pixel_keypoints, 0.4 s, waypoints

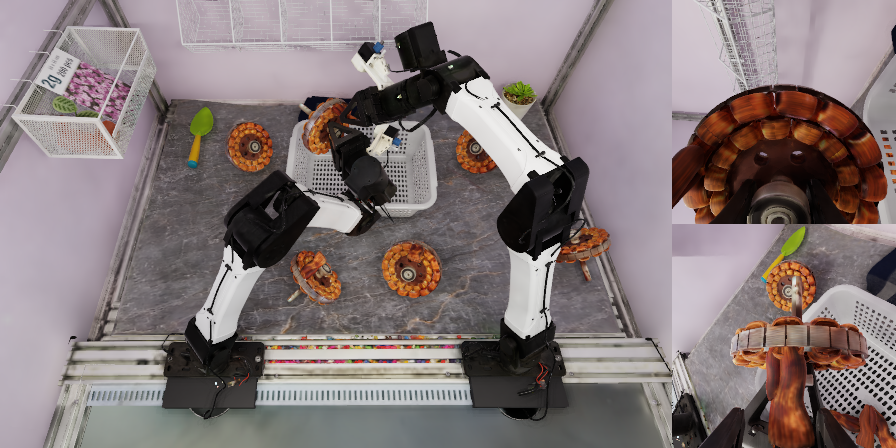R 35 -217 820, -74 11 66, 62 -28 74, 44. L -5 -198 880, -54 -74 39, 2 45 89, 31. Camera 872, -2 -51 -86

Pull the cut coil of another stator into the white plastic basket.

R562318522506349524522345517 L529422500498369485497360516
